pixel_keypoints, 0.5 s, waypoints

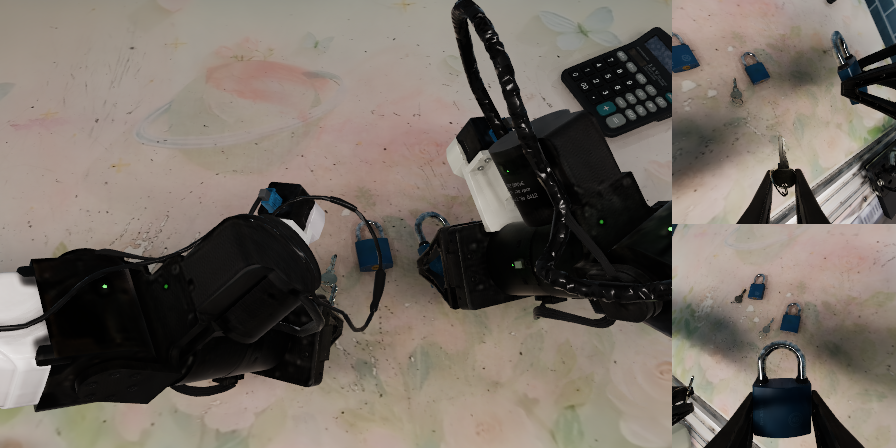R 103 34 670, -44 7 89, 88 -14 45, 45. L -12 89 646, 51 7 86, 85 10 -51, 19. Camera 716, -1 -56 -83

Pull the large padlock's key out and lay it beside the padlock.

R672617563613633585632628547 L435710521494717544459706526
